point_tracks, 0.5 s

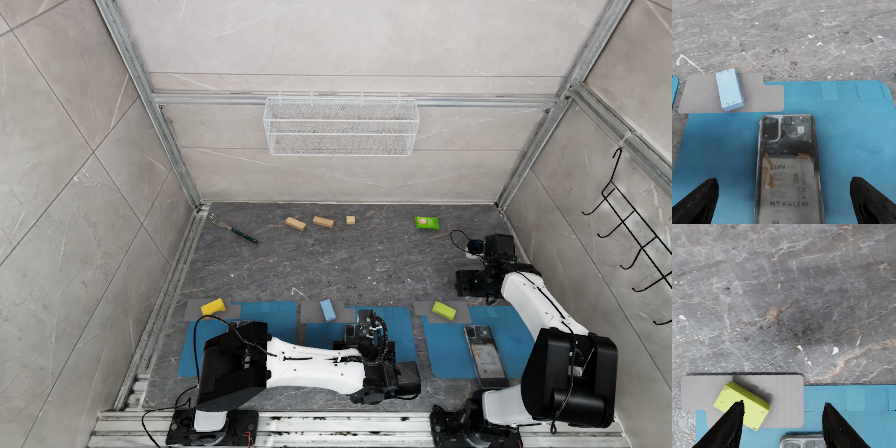R 370 175 904, -1 29 96, 100 1 0, 56. L 62 300 803, -4 -9 100, 100 2 4, 92. Camera 891, 1 -66 -75
0: (487.1, 281.6, 0.788)
1: (454.2, 286.2, 0.903)
2: (481.1, 286.6, 0.904)
10: (367.4, 370.2, 0.683)
11: (383.2, 344.5, 0.805)
12: (338.5, 344.1, 0.801)

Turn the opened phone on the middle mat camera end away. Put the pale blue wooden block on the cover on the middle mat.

0: (487.2, 281.4, 0.788)
1: (454.2, 286.1, 0.903)
2: (481.1, 286.5, 0.903)
10: (368.0, 369.9, 0.678)
11: (385.1, 344.9, 0.799)
12: (339.8, 345.0, 0.797)
